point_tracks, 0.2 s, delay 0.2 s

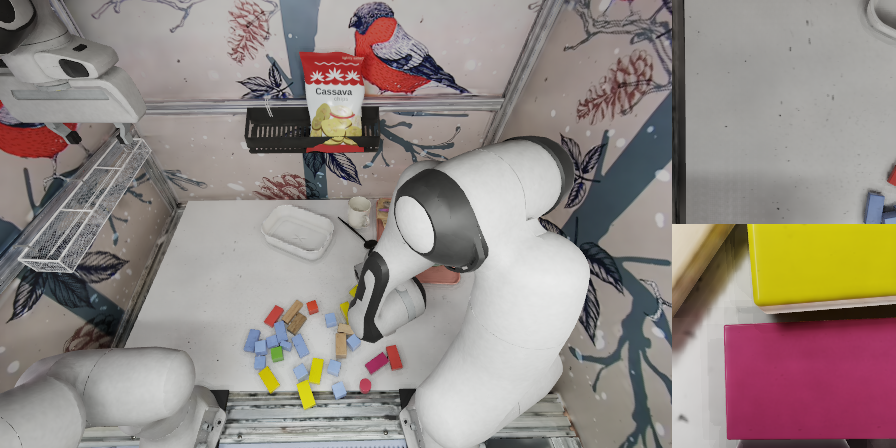R 110 253 902, 1 65 76, -35 -71 61, 45. L -413 -151 527, 0 67 74, 100 0 -1, 77. Camera 881, 0 -65 -76
0: (376.6, 289.4, 0.811)
1: (377.7, 319.1, 0.882)
2: (368.2, 299.8, 0.922)
10: (49.4, 64.1, 0.438)
11: (126.1, 137.3, 0.527)
12: (70.3, 137.2, 0.527)

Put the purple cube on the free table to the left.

0: (376.8, 289.8, 0.814)
1: (378.0, 319.7, 0.884)
2: (368.3, 299.7, 0.925)
10: (49.3, 64.0, 0.437)
11: (126.2, 137.3, 0.527)
12: (70.0, 137.2, 0.527)
